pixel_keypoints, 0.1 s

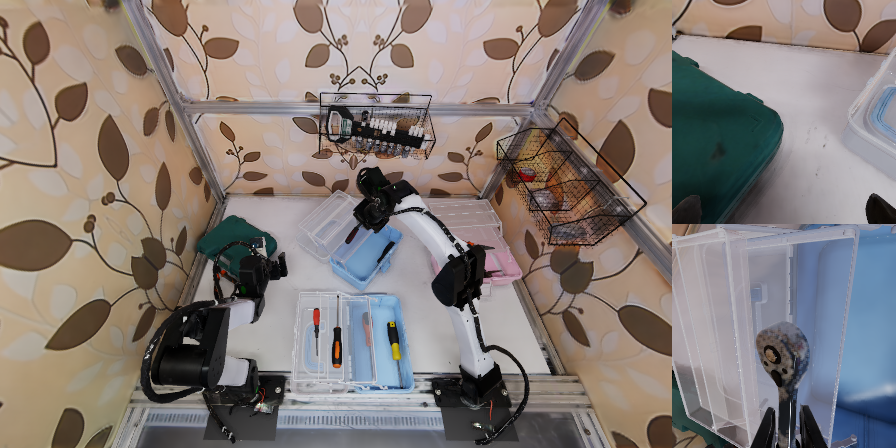R 85 -3 918, -28 30 91, 70 71 -2, 10. L -225 110 929, 2 -44 90, 100 -8 -6, 93. Camera 882, 0 -64 -77

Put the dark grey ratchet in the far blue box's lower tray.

R536490550521506544526512543 L424582500450547500417551500
